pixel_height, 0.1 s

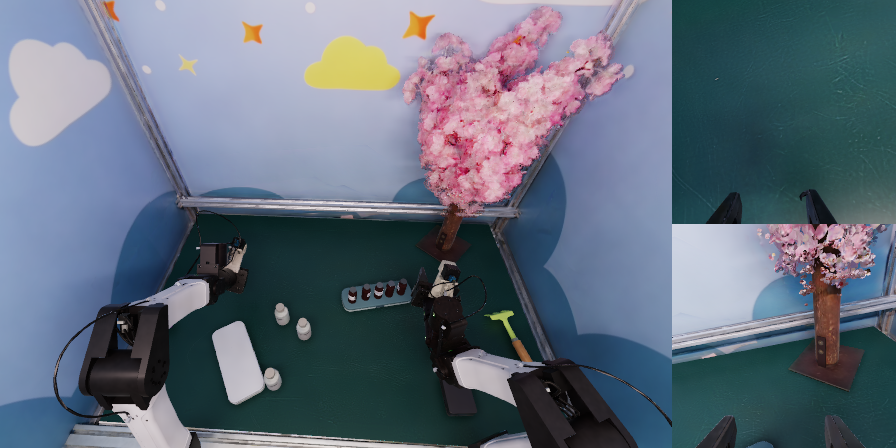R 252 679 453, 17 11 98, 97 14 -18, 54. L -299 787 527, 2 75 66, 97 16 -21, 42. Camera 860, 0 73 68, 100 0 0

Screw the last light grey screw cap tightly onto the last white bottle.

R433275181500500500501 L237273075501500501501
